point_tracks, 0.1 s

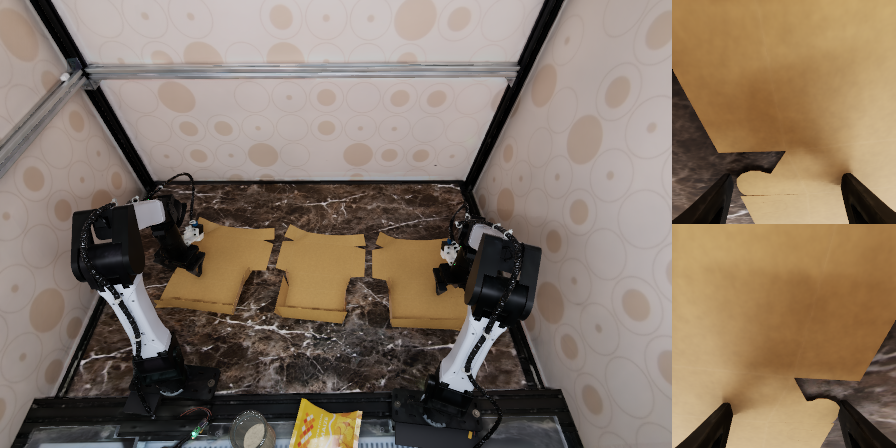R 331 187 974, -3 67 74, 99 -6 9, 79. L -441 134 1002, -1 69 72, 97 20 -17, 79. Camera 887, 1 -62 -78
0: (464.9, 264.9, 0.885)
1: (435.3, 290.9, 0.969)
2: (468.7, 288.1, 0.978)
10: (172.2, 243.2, 0.915)
11: (201.0, 273.4, 0.994)
12: (170.9, 266.0, 1.010)

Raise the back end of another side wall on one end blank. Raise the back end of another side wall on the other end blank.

0: (460.7, 267.5, 0.888)
1: (432.3, 293.4, 0.972)
2: (464.5, 291.0, 0.980)
10: (175.6, 245.7, 0.918)
11: (203.5, 275.7, 0.997)
12: (174.4, 268.8, 1.013)
